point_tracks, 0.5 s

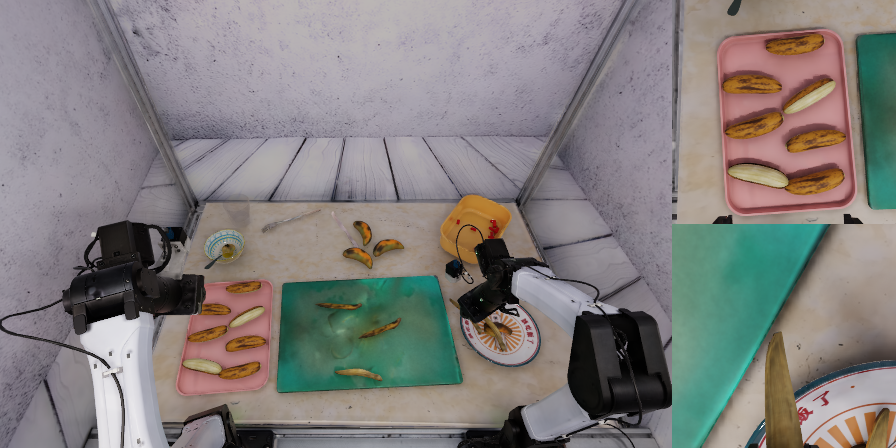R 333 222 889, -11 52 84, 85 -39 35, 16. L -280 134 664, 1 20 98, 100 -1 -1, 45. Camera 888, -1 -66 -75
0: (490.4, 295.0, 0.788)
1: (462.4, 315.1, 0.883)
2: (472.6, 308.4, 0.895)
10: (155.7, 294.2, 0.546)
11: (205.2, 294.6, 0.664)
12: (171.0, 294.9, 0.664)

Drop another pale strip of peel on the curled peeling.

0: (529.0, 313.9, 0.787)
1: (497.9, 326.7, 0.891)
2: (509.2, 323.6, 0.896)
10: (155.8, 294.2, 0.546)
11: (205.3, 294.7, 0.664)
12: (171.0, 295.0, 0.664)
